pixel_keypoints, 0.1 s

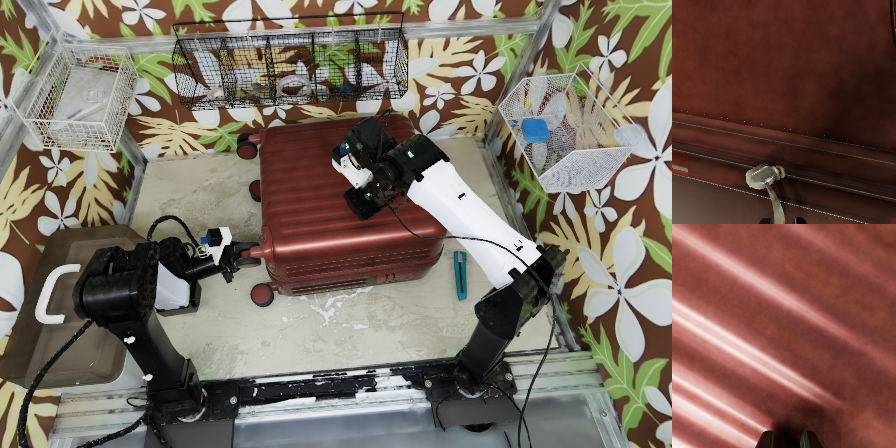R 54 -39 766, -21 22 95, 78 -54 30, 11. L -199 59 883, 91 -33 26, 42 77 -49, 7. Camera 888, -2 -53 -85

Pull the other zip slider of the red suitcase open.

R543457525524495520533486517 L372536527421515525418506522
